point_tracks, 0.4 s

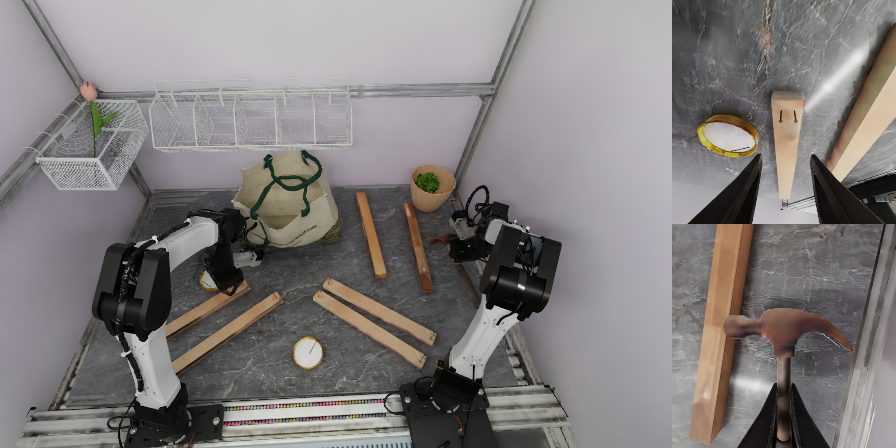R 366 93 976, -18 29 94, 97 -9 21, 13. L -306 172 883, -13 71 70, 63 60 -49, 48. Camera 855, 2 -64 -77
0: (477.4, 245.4, 0.863)
1: (449.4, 254.7, 0.972)
2: (459.0, 253.6, 0.979)
10: (221.5, 258.4, 0.799)
11: (232.3, 294.1, 0.866)
12: (221.2, 277.0, 0.900)

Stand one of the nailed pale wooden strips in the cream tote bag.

0: (476.3, 249.1, 0.876)
1: (451.2, 257.7, 0.987)
2: (456.9, 256.9, 0.991)
